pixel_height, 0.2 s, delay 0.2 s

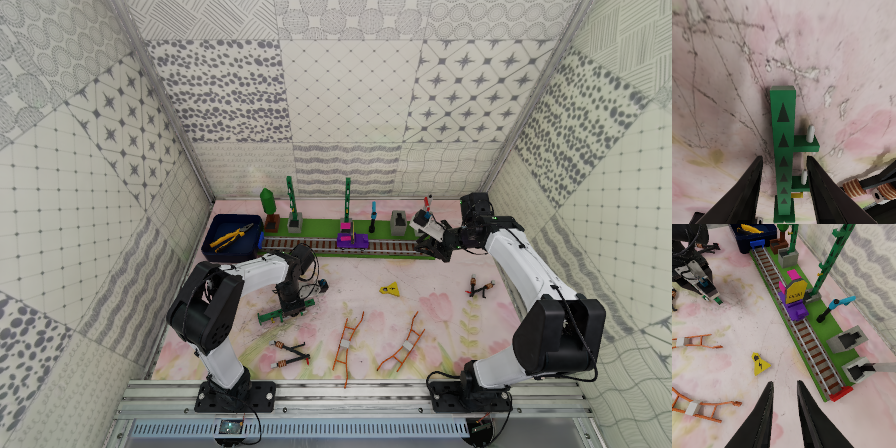R 243 668 483, -60 72 35, 43 -8 90, 26. L -138 854 375, -4 100 -2, 35 0 -94, 46. Camera 878, 0 76 64, 100 0 0

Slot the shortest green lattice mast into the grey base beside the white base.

R420245210500500500499 L293308015499500500501
